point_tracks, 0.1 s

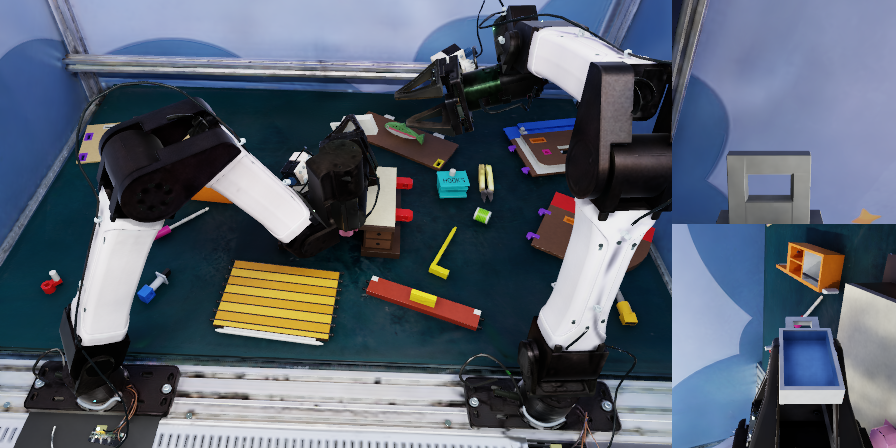R 116 -182 790, -91 17 37, 39 60 70, 53. L 30 -157 831, 9 -77 63, -37 -61 -70, 34. Camera 686, 0 -68 -74
0: (487.7, 87.6, 0.745)
1: (402.6, 90.0, 0.764)
2: (416.2, 125.3, 0.815)
10: (348.3, 181.7, 0.756)
11: (348.1, 117.2, 0.813)
12: (359.3, 141.2, 0.850)

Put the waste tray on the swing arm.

0: (487.5, 89.4, 0.747)
1: (402.5, 91.2, 0.764)
2: (415.8, 126.8, 0.816)
10: (348.8, 178.7, 0.751)
11: (352.2, 121.2, 0.818)
12: (356.5, 130.2, 0.832)
